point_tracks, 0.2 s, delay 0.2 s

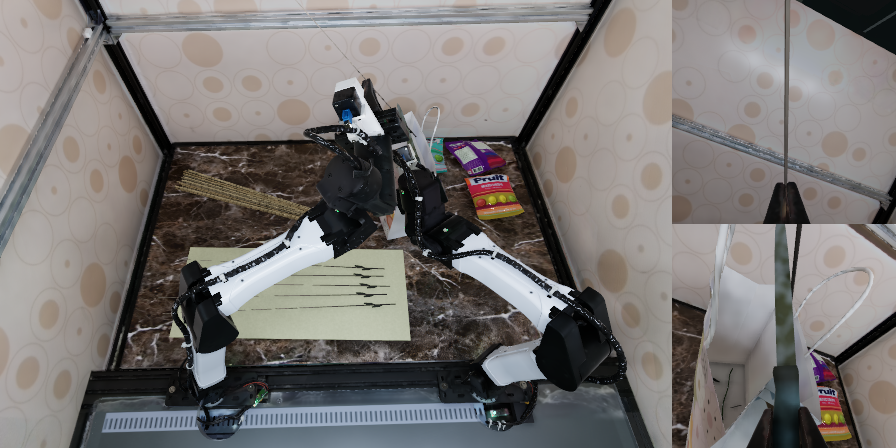R 184 -111 893, 14 -63 76, 88 -26 -39, 17. L 50 -212 636, -6 -97 22, 91 -14 -39, 1. Camera 985, 0 -53 -85
0: (419.8, 206.5, 0.802)
1: (411.0, 176.5, 0.900)
2: (427.2, 171.2, 0.886)
10: (374.2, 160.6, 0.610)
11: (374.3, 87.2, 0.632)
12: (361.9, 90.7, 0.640)

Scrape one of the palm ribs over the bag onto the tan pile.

0: (421.6, 205.0, 0.804)
1: (415.9, 172.8, 0.898)
2: (424.7, 170.1, 0.890)
10: (360.6, 154.5, 0.570)
11: (360.3, 76.6, 0.593)
12: (347.7, 80.5, 0.601)
